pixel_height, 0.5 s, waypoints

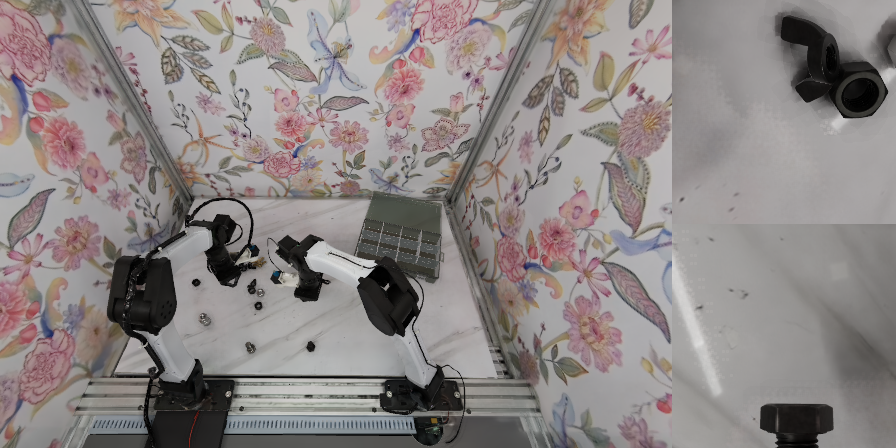R -78 828 396, -3 100 -3, 20 3 98, 15. L -341 829 452, -1 100 -5, 65 -3 -76, 38. Camera 899, 0 77 64, 100 0 0

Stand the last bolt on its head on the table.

R349314062496481427493 L258284067505555498499
